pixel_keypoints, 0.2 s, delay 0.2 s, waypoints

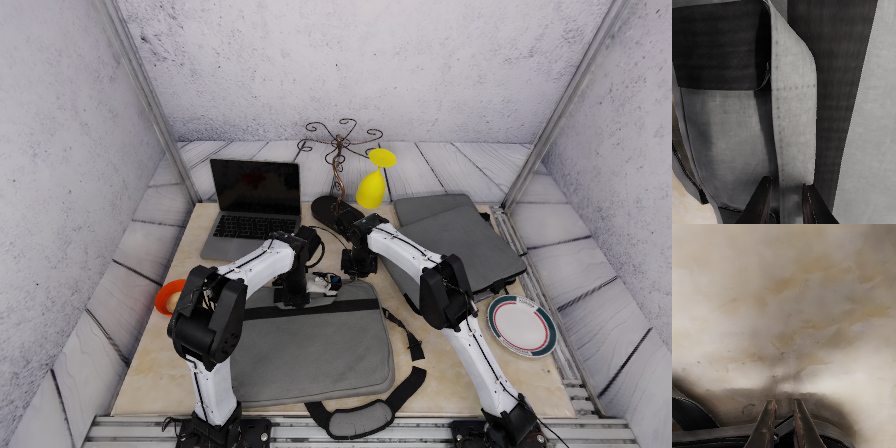R 59 154 999, -8 59 80, 99 12 2, 10. L -99 212 897, 3 66 75, 11 74 -66, 19. Camera 876, 1 -66 -75

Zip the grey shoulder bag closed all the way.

R535541498526572497533574495 L459579501465621507464608497
